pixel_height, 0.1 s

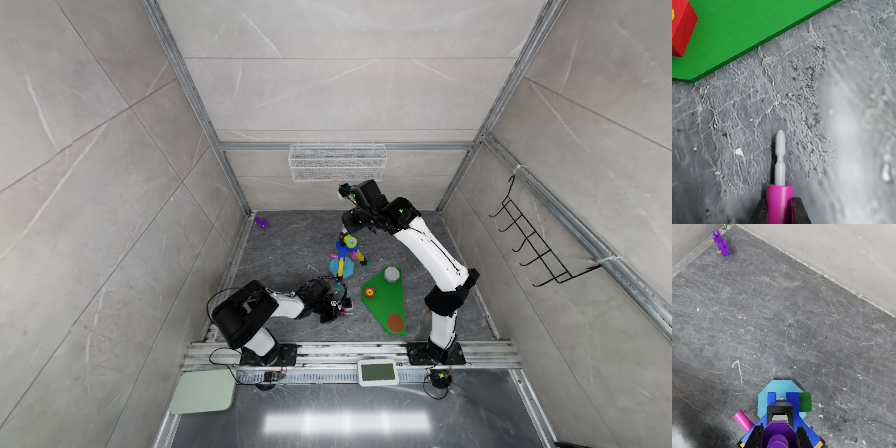R 39 542 479, -43 71 56, 79 0 61, 19. L 26 893 270, 71 71 0, 0 0 -100, 13. Camera 910, 0 76 65, 100 0 0

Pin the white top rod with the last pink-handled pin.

R347220368500500500481 L342312028500500500487
